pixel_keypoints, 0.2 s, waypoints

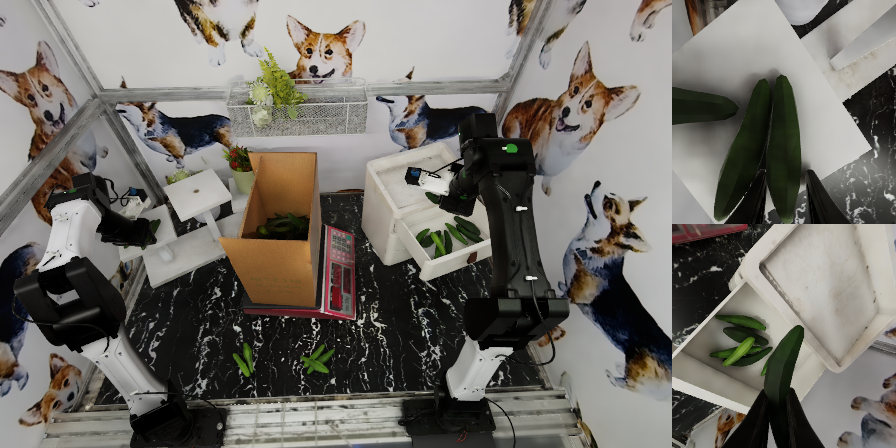R 259 -54 723, 2 21 98, 32 -93 19, 15. L -520 44 853, 5 34 94, 100 3 -6, 33. Camera 854, -1 -65 -76

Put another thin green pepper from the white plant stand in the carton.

R608422442582444459587426451 L279500495318520498302518497
